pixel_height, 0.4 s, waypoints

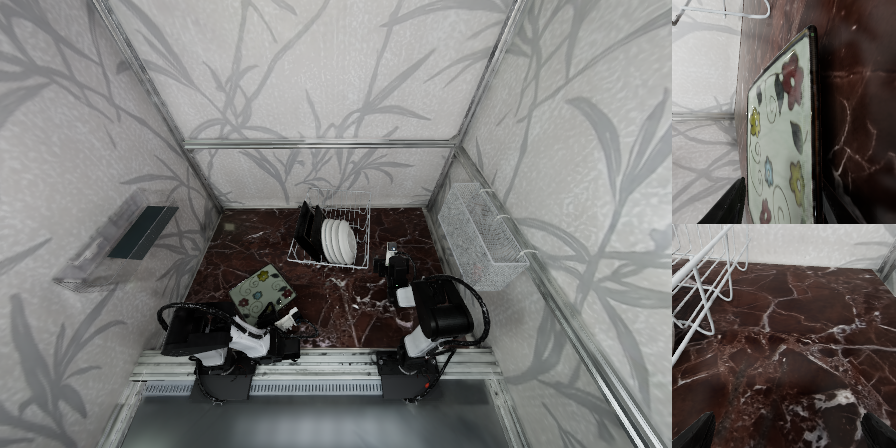R 219 829 503, 7 44 90, 100 -8 -4, 94. L -249 869 301, -17 37 92, 26 91 -32, 46. Camera 905, -1 77 64, 100 1 0

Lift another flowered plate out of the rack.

R389258077 L273317035498499499499
